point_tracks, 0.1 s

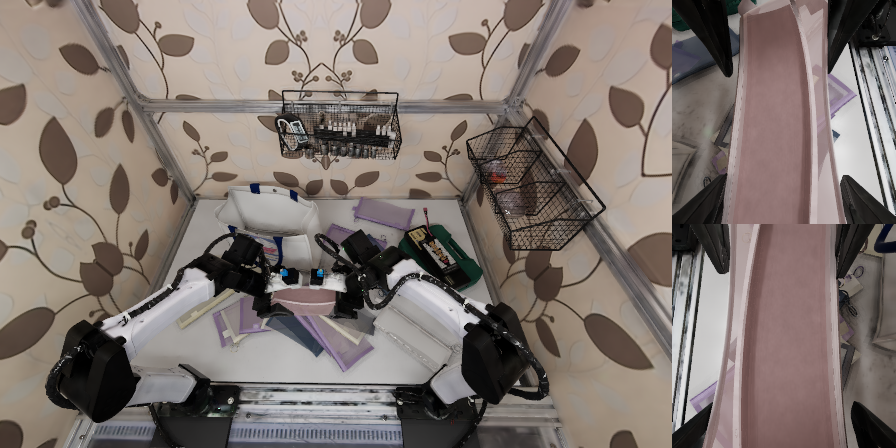R -6 200 787, -56 52 64, 2 -77 64, 92. L -121 198 780, 71 46 53, -3 77 -63, 79. Camera 896, -1 -63 -78
0: (361.1, 280.8, 0.710)
1: (333.2, 319.0, 0.751)
2: (334.0, 279.9, 0.823)
10: (251.5, 282.6, 0.716)
11: (288.2, 316.7, 0.749)
12: (292.9, 281.9, 0.811)

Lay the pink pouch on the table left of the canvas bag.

0: (361.4, 280.7, 0.708)
1: (333.4, 319.2, 0.749)
2: (334.5, 279.6, 0.822)
10: (252.1, 282.7, 0.719)
11: (288.6, 313.3, 0.758)
12: (292.3, 285.4, 0.809)
